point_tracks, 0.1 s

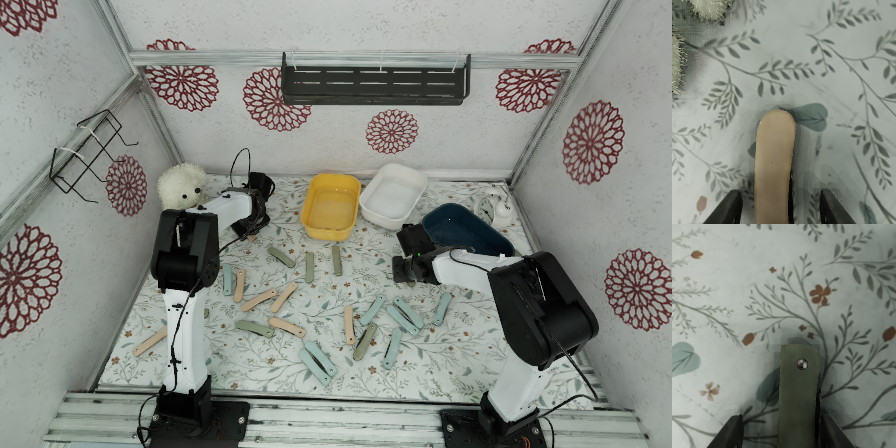R 194 128 899, -3 18 98, 100 -5 4, 47. L -274 15 993, -35 28 90, 71 -54 45, 46. Camera 792, -1 -63 -77
0: (417.3, 267.8, 0.781)
1: (393.6, 270.4, 0.897)
2: (417.3, 269.0, 0.900)
10: (251.3, 217.2, 0.885)
11: (255.8, 223.0, 1.007)
12: (237.8, 234.7, 0.978)

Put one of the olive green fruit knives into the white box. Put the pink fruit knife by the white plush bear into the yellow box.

0: (418.7, 270.4, 0.785)
1: (395.5, 272.9, 0.902)
2: (418.9, 271.3, 0.904)
10: (250.1, 218.5, 0.890)
11: (255.2, 224.3, 1.012)
12: (237.2, 235.8, 0.983)
